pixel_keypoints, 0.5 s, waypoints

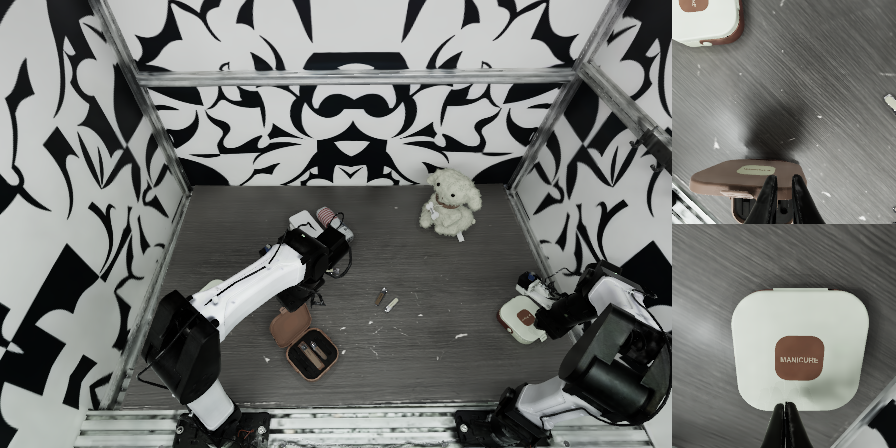R 505 249 859, -10 50 86, 85 -41 34, 0. L -102 171 819, -27 45 85, 68 -54 49, 9. Camera 885, 1 -63 -78

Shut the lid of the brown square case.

R734629500 L443566542454601523447609530
